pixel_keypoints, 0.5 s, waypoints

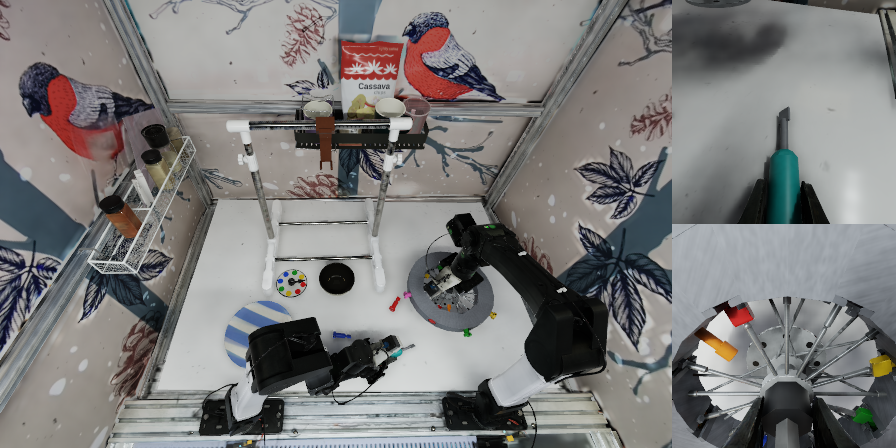R 331 178 845, -2 62 79, -52 -68 52, 32. L 156 372 835, 82 6 57, 36 71 -60, 21. Camera 894, 1 -63 -77

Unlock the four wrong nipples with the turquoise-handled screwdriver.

R628561500617596510612588491 L522707500560710492550679506
